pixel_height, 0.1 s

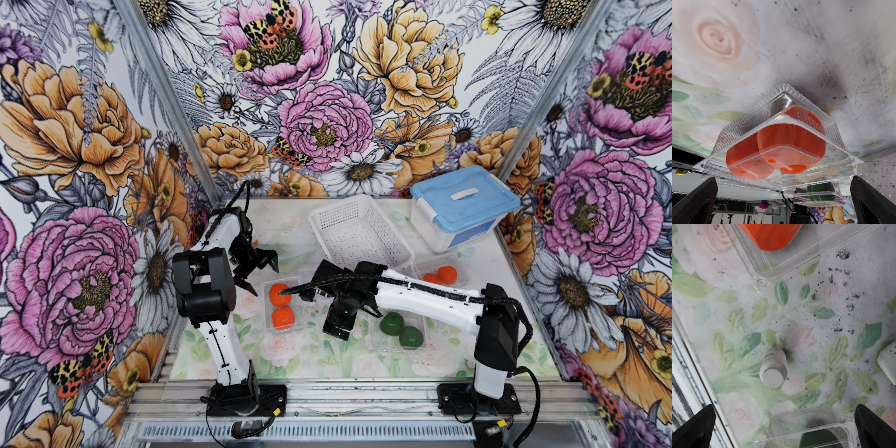R 6 754 300, -21 97 10, 28 -4 96, 94. L -217 789 423, 37 90 -25, 55 1 84, 94. Camera 891, 0 77 64, 100 0 0

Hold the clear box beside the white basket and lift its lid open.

R322314138505512513500 L265281103501500500500
